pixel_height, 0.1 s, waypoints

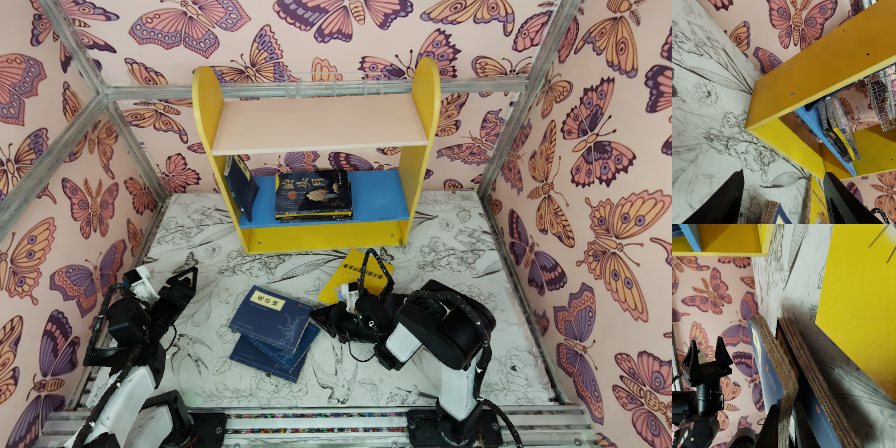R -67 824 377, -87 30 38, 27 95 -12, 11. L -367 716 428, 23 17 96, 57 -82 1, 59. Camera 882, -1 77 64, 100 1 0

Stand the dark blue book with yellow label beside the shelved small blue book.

R315314065501500503489 L190277167500501500501
